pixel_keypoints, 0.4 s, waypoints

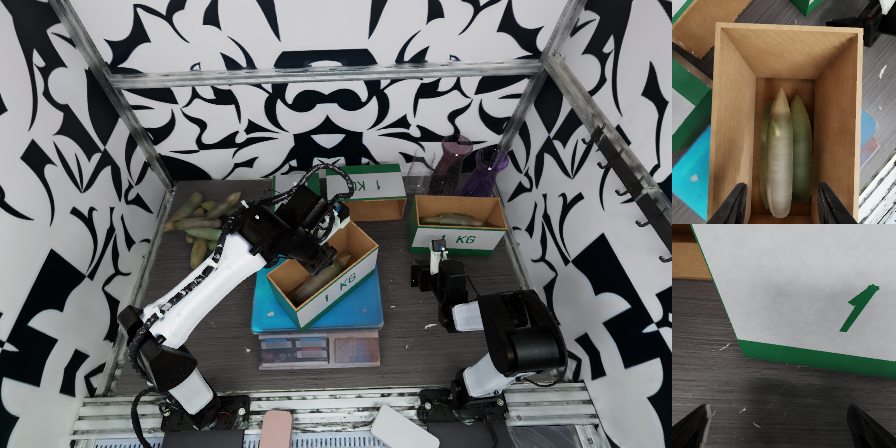R 273 115 1021, -3 -40 92, 99 -10 -1, 91. L -30 69 789, 35 25 90, 68 60 -42, 46. Camera 959, -1 -57 -82

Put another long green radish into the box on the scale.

R606594500574562500612556500 L439501491475523504445513494
